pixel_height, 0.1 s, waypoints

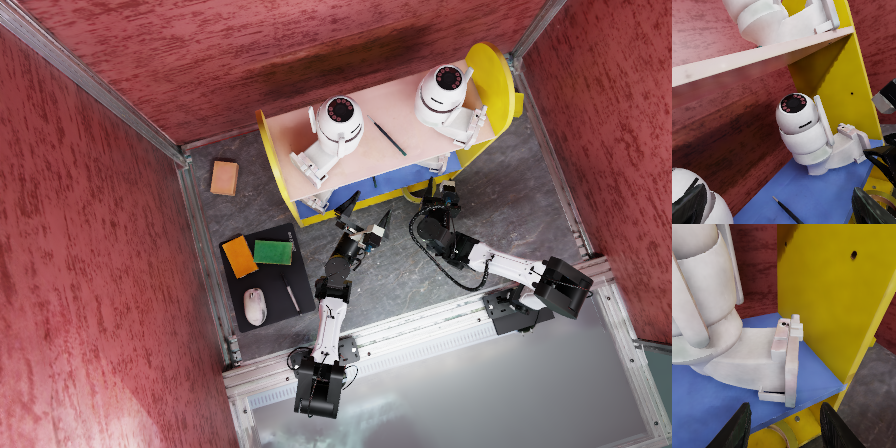R 282 1135 286, 12 18 98, 99 -3 -12, 44. L 85 1022 201, 49 -15 86, 82 40 -40, 91. Camera 1328, 0 99 15, 100 0 0

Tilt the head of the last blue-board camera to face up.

R441177197500505499501 L373206306501501499501
